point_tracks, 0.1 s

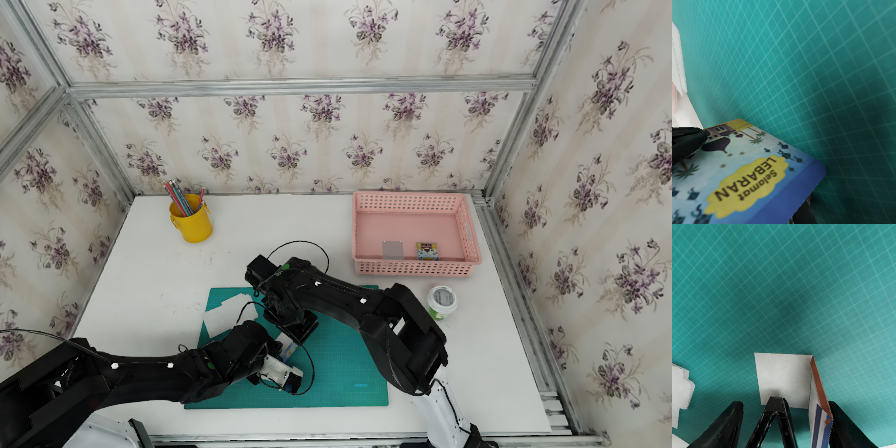R -104 245 874, -8 60 80, 80 52 -31, 56. L -138 290 885, 41 6 91, -44 89 14, 3. Camera 881, 0 -64 -76
0: (290.2, 308.0, 0.778)
1: (278.8, 319.8, 0.885)
2: (303.7, 339.7, 0.862)
10: (245.3, 361.4, 0.775)
11: (275.2, 351.6, 0.886)
12: (279.3, 343.4, 0.883)

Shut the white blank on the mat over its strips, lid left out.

0: (289.0, 307.8, 0.780)
1: (277.5, 319.8, 0.888)
2: (302.8, 339.3, 0.865)
10: (241.0, 354.9, 0.754)
11: (269.2, 351.6, 0.867)
12: (279.3, 330.9, 0.859)
